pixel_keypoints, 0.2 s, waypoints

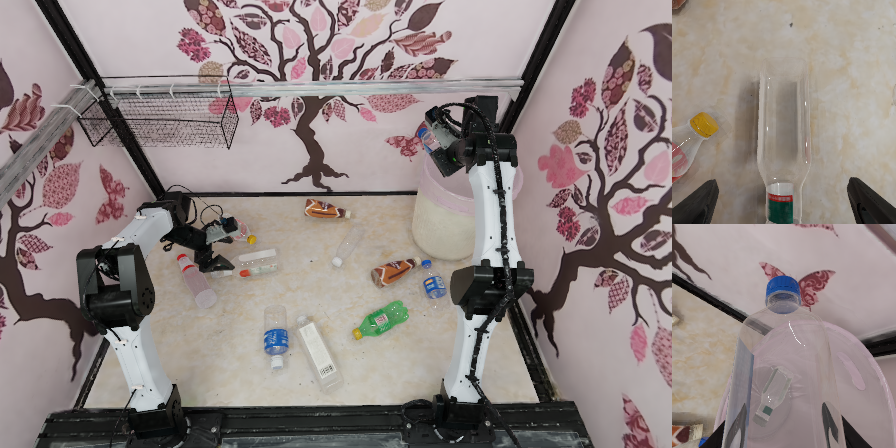R 277 -175 824, -1 -17 99, 82 -57 -9, 51. L -309 84 945, 59 40 70, 24 74 -62, 89. Camera 887, -1 -63 -77

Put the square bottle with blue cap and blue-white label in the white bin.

R639395512613408511633388508 L356521500394567500393522500
